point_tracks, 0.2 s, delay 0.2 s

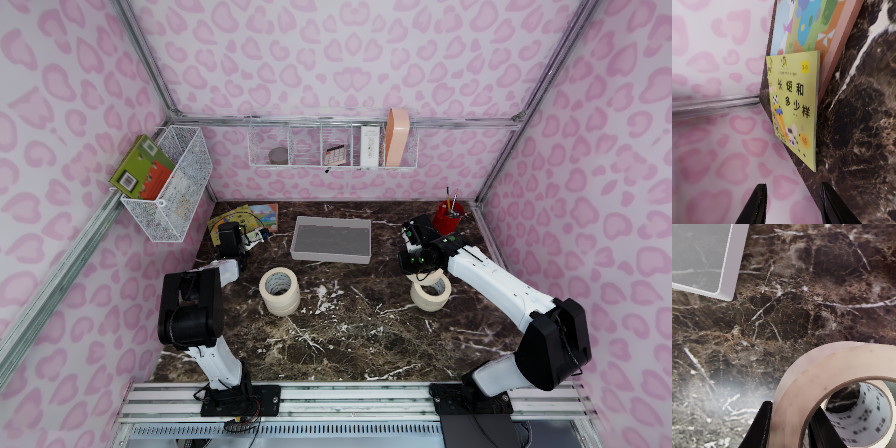R 220 123 848, -7 27 96, 99 -11 10, 24. L -349 46 968, -32 -29 90, 28 88 38, 37. Camera 880, 0 -64 -77
0: (423.1, 258.7, 0.733)
1: (401.7, 265.5, 0.846)
2: (415.6, 263.8, 0.850)
10: (235.1, 250.3, 0.860)
11: (238.6, 244.5, 0.979)
12: (231.7, 230.2, 0.957)

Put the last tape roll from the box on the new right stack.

0: (434.7, 269.1, 0.728)
1: (416.0, 272.0, 0.845)
2: (422.4, 271.4, 0.846)
10: (236.5, 255.2, 0.909)
11: (238.1, 245.2, 1.024)
12: (233.3, 231.9, 0.998)
